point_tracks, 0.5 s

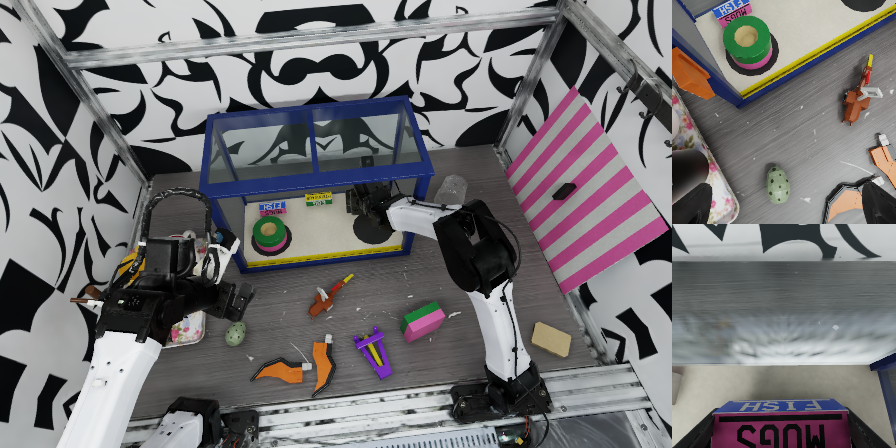R 81 -81 1047, -8 -26 96, 99 -12 5, 75. L -210 119 733, 26 1 97, 91 33 -25, 94. Camera 889, -3 -56 -83
0: (372.1, 204.0, 0.932)
1: (348.1, 197.1, 1.045)
2: (381.5, 193.2, 1.049)
10: (191.1, 295.0, 0.617)
11: (254.4, 295.3, 0.719)
12: (205.8, 273.8, 0.747)

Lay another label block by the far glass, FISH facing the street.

0: (371.6, 208.8, 0.953)
1: (355.2, 198.6, 1.066)
2: (373.9, 196.5, 1.068)
10: (191.1, 295.1, 0.617)
11: (254.6, 295.5, 0.719)
12: (205.6, 273.9, 0.747)
